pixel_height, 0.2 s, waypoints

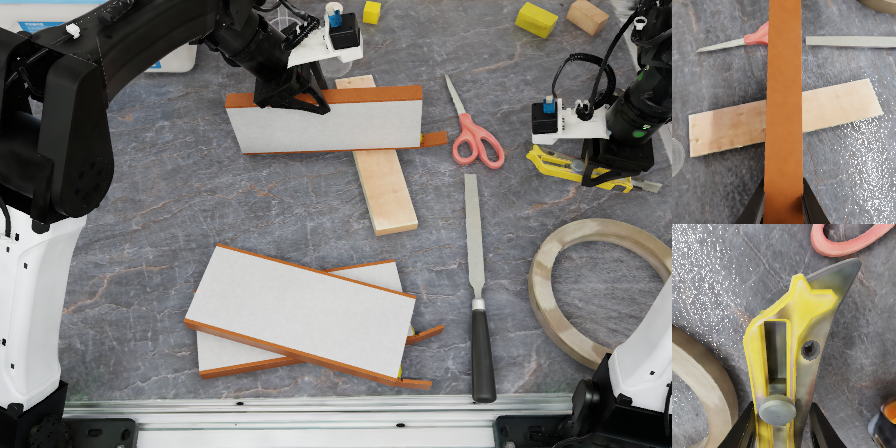R 357 666 476, -12 99 2, 17 1 98, 36. L -10 612 544, 64 77 0, -2 1 -100, 22. Camera 727, 2 87 50, 100 -2 0

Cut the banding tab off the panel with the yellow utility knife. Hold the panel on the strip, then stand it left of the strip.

R566131105496529532465 L314117087494498508478
